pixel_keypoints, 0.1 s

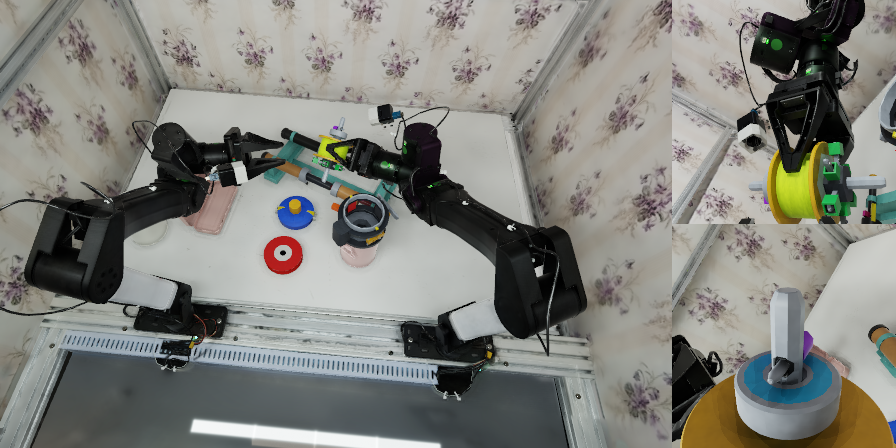R 5 -153 761, -88 -33 34, 37 -1 93, 60. L -115 -137 704, 100 -4 -4, 6 87 50, 27. Camera 839, 2 -50 -87

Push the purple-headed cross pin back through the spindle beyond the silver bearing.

R553415480502360485506389472 L383402504444416505440377502
